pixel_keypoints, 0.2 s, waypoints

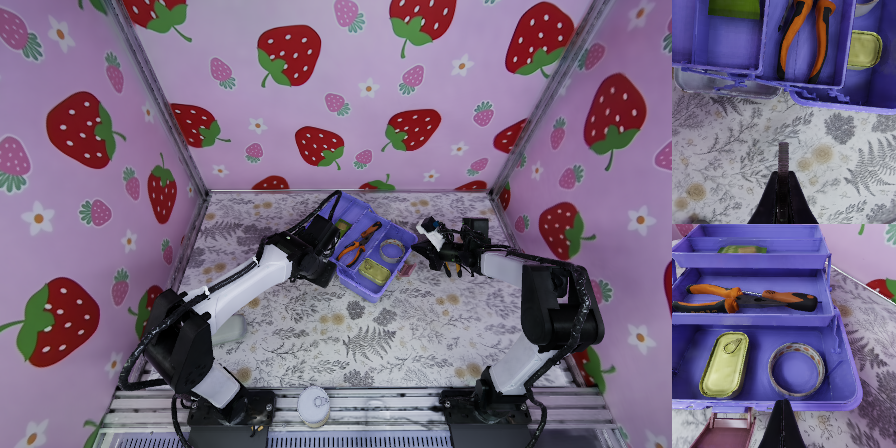R 239 72 922, -71 -6 70, 56 -64 52, 0. L -40 132 824, 17 31 93, 87 39 -29, 7. Camera 877, 0 -63 -78

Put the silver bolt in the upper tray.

R618542499577539499580532500 L468481583481508570477504568
